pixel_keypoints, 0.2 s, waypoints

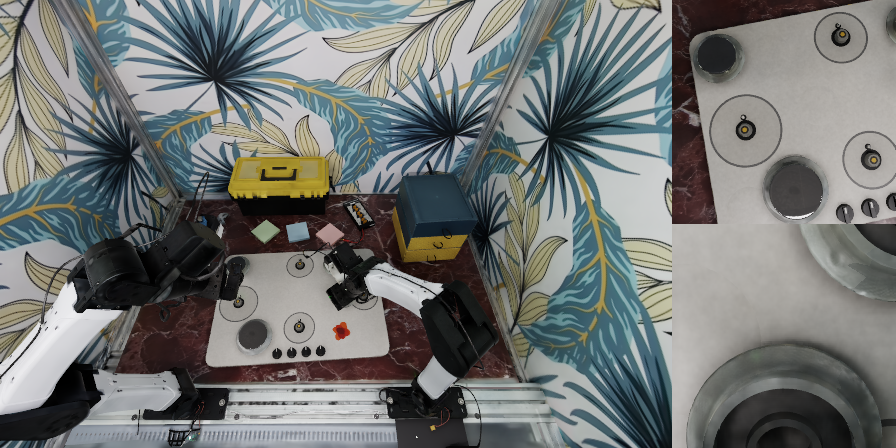R 27 211 898, -19 40 90, 80 -47 37, 75. L -246 105 614, 8 11 99, 99 13 -9, 94. Camera 888, 1 -62 -78

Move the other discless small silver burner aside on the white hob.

R517563460492592464521565469 L349582500
